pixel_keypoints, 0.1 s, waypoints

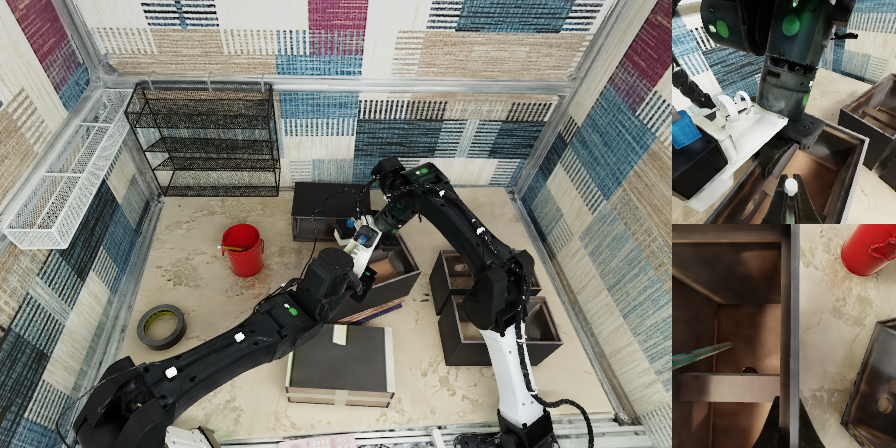R 54 61 885, -55 61 57, -37 -79 49, 9. L 59 65 772, 50 -39 77, 81 53 -26, 4. Camera 888, 3 -64 -77

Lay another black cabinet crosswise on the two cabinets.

R556491496525544499522534494 L498598529531554526524548523
